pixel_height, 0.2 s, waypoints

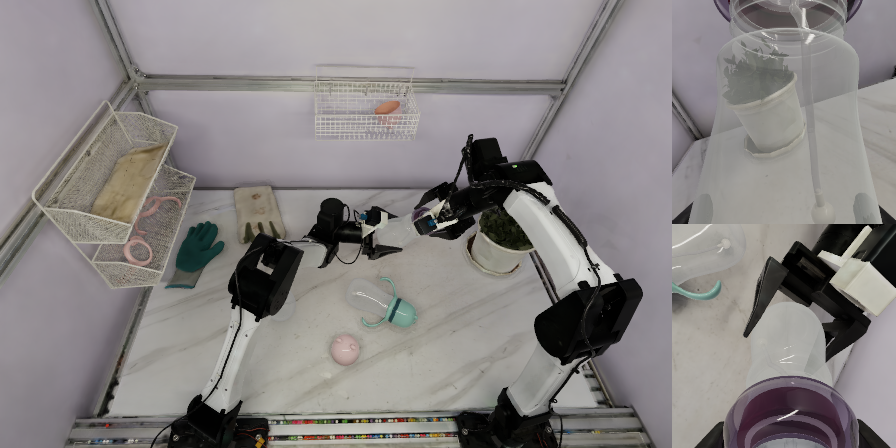R 225 610 535, -47 83 30, -48 -53 70, 68. L 173 711 571, 100 1 -5, -5 31 -95, 78. Camera 870, 2 76 65, 100 -2 0

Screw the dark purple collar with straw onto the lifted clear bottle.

R424222247501500498459 L397234159499500500459
